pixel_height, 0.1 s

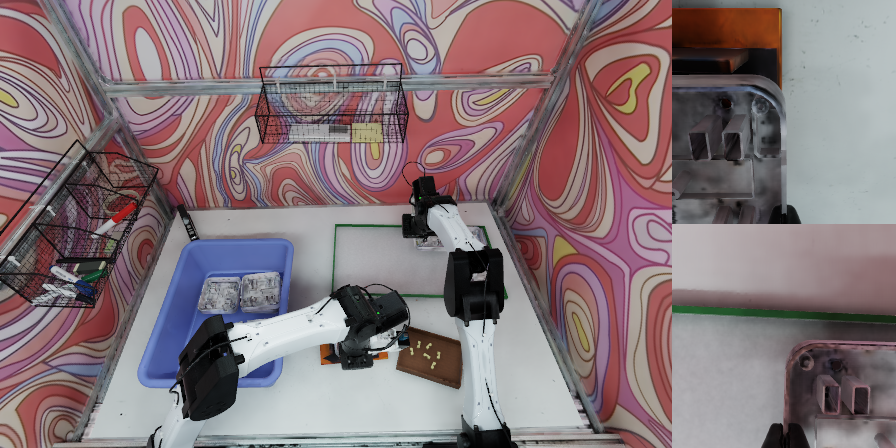R 220 813 683, -1 90 44, 100 2 -2, 2. L 19 783 301, -2 99 12, 8 12 -99, 2. Camera 873, -2 75 66, 100 3 0

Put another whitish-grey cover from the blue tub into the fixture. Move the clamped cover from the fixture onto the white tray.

R415232057501502498498 L354355087498501501498
